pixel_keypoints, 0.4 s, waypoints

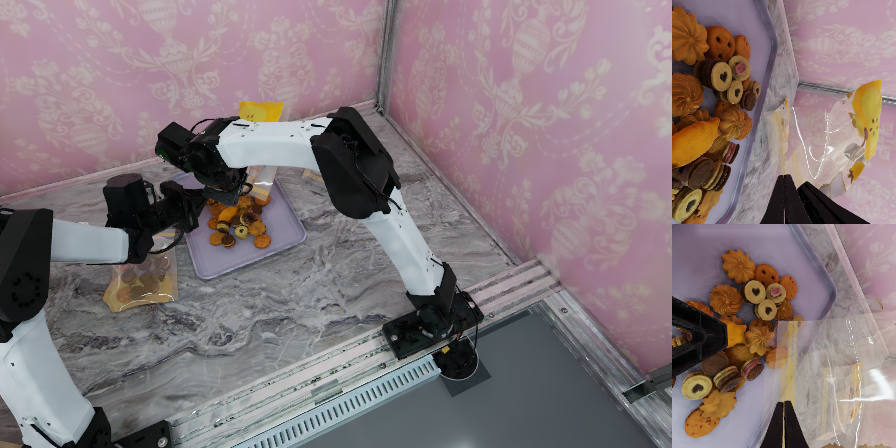R -223 -92 812, -4 1 100, 35 -93 2, 3. L -292 -70 820, 49 -44 75, 7 -84 -54, 0. Camera 712, -1 -63 -78

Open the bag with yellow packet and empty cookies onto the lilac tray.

R387417482397438484401428485 L331483510376443503378455503
